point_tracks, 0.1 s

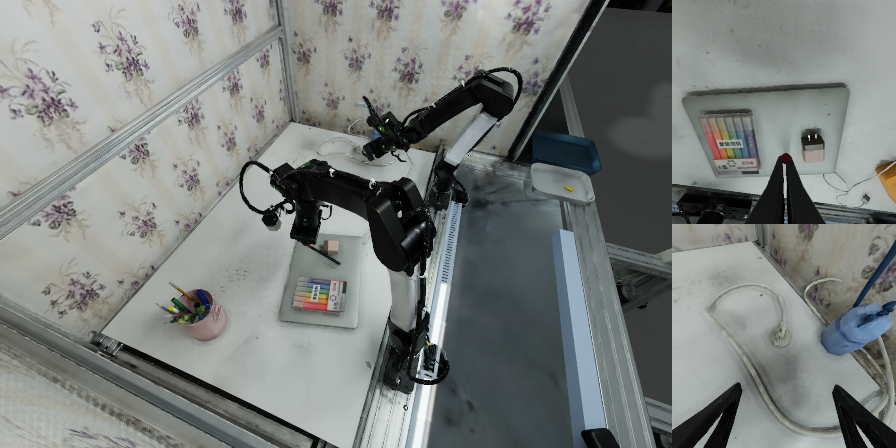R 149 -306 1154, -36 -13 92, 81 -54 24, 93. L -82 49 800, -10 61 78, 15 -77 62, 5. Camera 770, 0 -64 -77
0: (389.6, 143.3, 1.043)
1: (362.3, 154.0, 1.140)
2: (384.4, 140.5, 1.168)
10: (307.1, 213.7, 0.706)
11: (307.2, 237.9, 0.808)
12: (305.3, 245.3, 0.792)

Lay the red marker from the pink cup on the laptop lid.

0: (393.9, 137.7, 1.056)
1: (369.3, 139.0, 1.160)
2: (396.3, 134.4, 1.175)
10: (301.3, 226.1, 0.739)
11: (307.3, 249.4, 0.838)
12: (306.0, 255.8, 0.824)
